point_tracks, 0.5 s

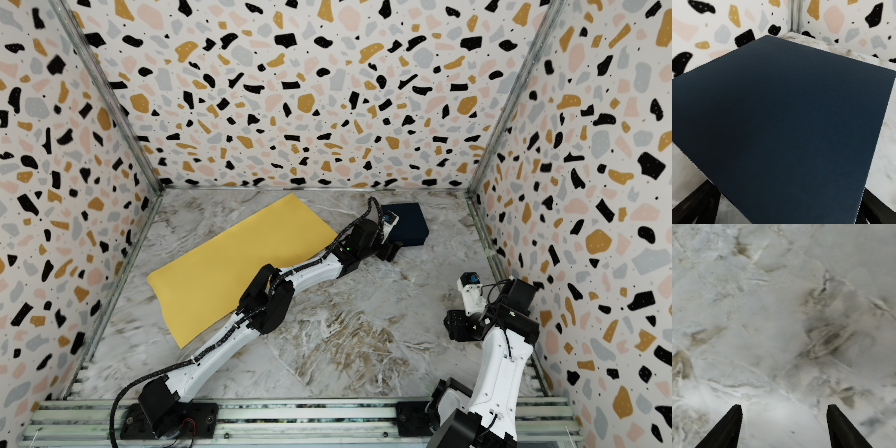R 298 236 812, -11 18 98, 99 -1 12, 58. L 174 39 1072, 67 -23 70, 68 57 -46, 84. Camera 875, 2 -64 -77
0: (486.2, 327.1, 0.695)
1: (443.6, 322.0, 0.807)
2: (474.1, 320.5, 0.816)
10: (367.7, 246.9, 0.987)
11: (403.0, 246.0, 1.048)
12: (378.3, 227.0, 1.096)

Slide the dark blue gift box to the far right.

0: (488.9, 325.2, 0.695)
1: (447.9, 318.8, 0.811)
2: (479.5, 317.1, 0.816)
10: (366.4, 246.5, 0.992)
11: (401.0, 245.3, 1.054)
12: (376.6, 226.6, 1.100)
